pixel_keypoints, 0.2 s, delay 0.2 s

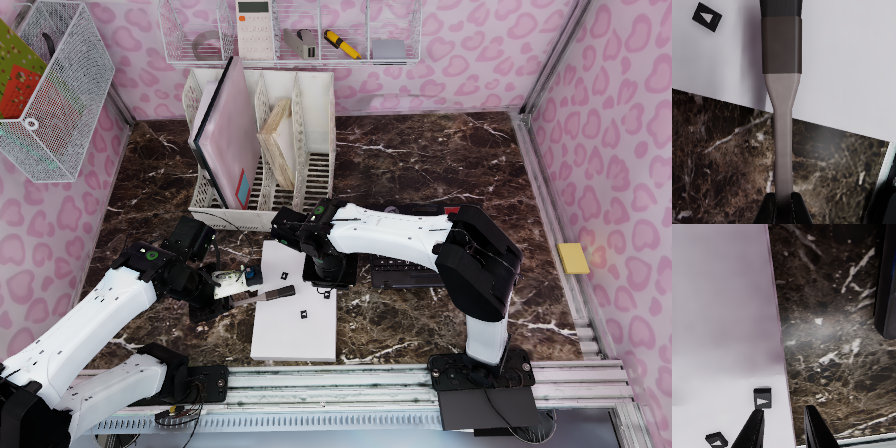R -5 124 846, 6 50 86, 99 7 -10, 25. L -216 161 818, 31 42 85, 24 83 -50, 10. Camera 875, -2 -50 -87

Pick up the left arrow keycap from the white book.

R488561500480595500503600499 L358593500394626503393612497
